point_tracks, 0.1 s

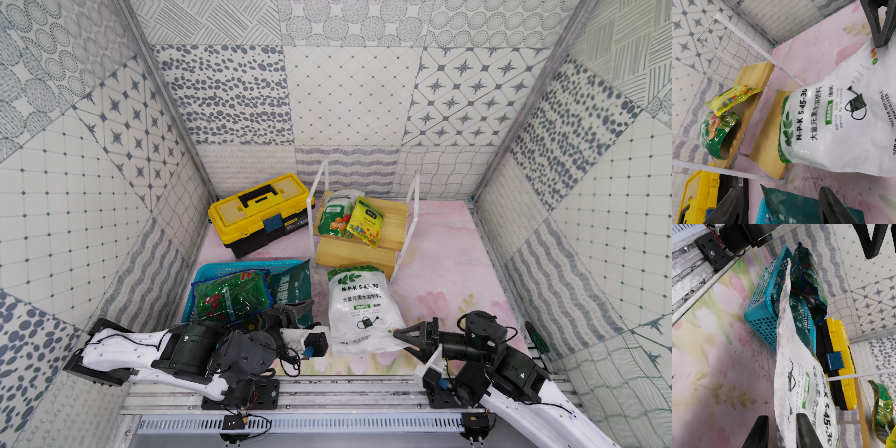R 153 275 658, -94 1 35, -14 -92 -37, 16. L -52 194 582, 66 -26 70, 25 96 12, 49. Camera 878, 2 -63 -77
0: (453.8, 345.6, 0.616)
1: (400.1, 343.9, 0.664)
2: (399.2, 332.6, 0.651)
10: (264.0, 347.5, 0.498)
11: (315.9, 329.8, 0.586)
12: (307.5, 299.9, 0.578)

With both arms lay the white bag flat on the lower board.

0: (454.1, 345.1, 0.615)
1: (400.0, 340.6, 0.660)
2: (399.6, 334.3, 0.652)
10: (254.3, 332.2, 0.486)
11: (308.2, 323.6, 0.574)
12: (300.1, 291.1, 0.576)
